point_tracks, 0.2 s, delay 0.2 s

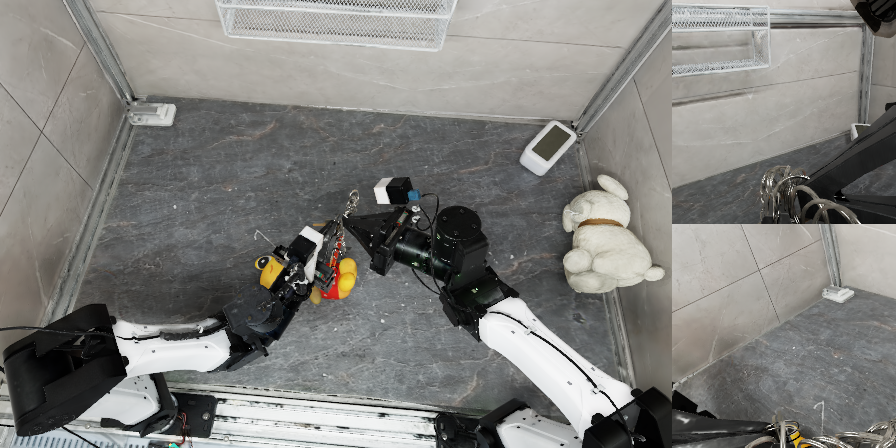R 24 -1 739, -87 -36 35, 50 -57 66, 1. L -10 9 745, 53 -81 26, 85 51 -16, 4. Camera 924, 1 -46 -89
0: (419.6, 251.3, 0.698)
1: (347.9, 227.3, 0.732)
2: (354.0, 220.0, 0.746)
10: (289.0, 291.3, 0.714)
11: (335.9, 233.3, 0.743)
12: (323.4, 225.8, 0.747)

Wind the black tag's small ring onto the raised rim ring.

0: (420.8, 247.5, 0.701)
1: (349.1, 223.9, 0.734)
2: (354.6, 217.9, 0.748)
10: (289.3, 291.2, 0.713)
11: (334.9, 232.2, 0.742)
12: (324.5, 226.1, 0.746)
